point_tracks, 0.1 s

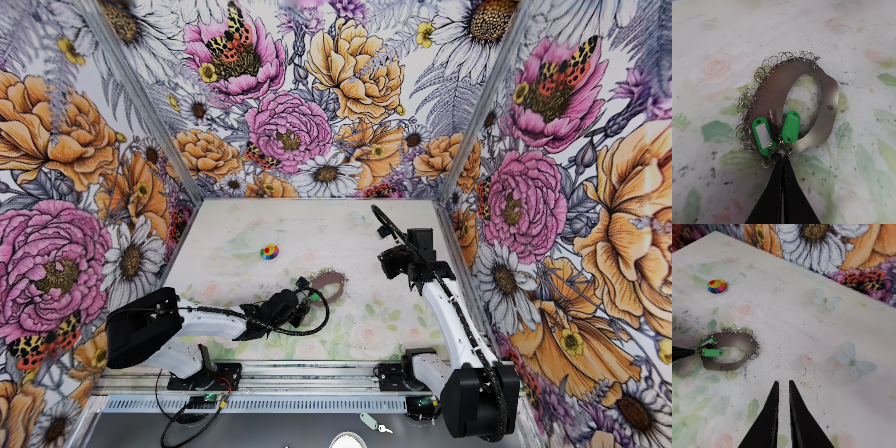R 145 104 811, -41 -3 91, 83 -43 36, 11. L -108 265 877, 45 -2 89, 79 47 -38, 2. Camera 875, 0 -65 -76
0: (407.6, 263.6, 0.702)
1: (378.5, 259.5, 0.806)
2: (386.1, 254.7, 0.817)
10: (281.8, 314.1, 0.770)
11: (306.6, 304.1, 0.873)
12: (301.9, 300.3, 0.881)

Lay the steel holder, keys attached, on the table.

0: (407.7, 263.6, 0.702)
1: (378.5, 259.4, 0.806)
2: (386.0, 254.8, 0.817)
10: (284.2, 311.4, 0.779)
11: (308.7, 302.3, 0.881)
12: (304.4, 298.8, 0.889)
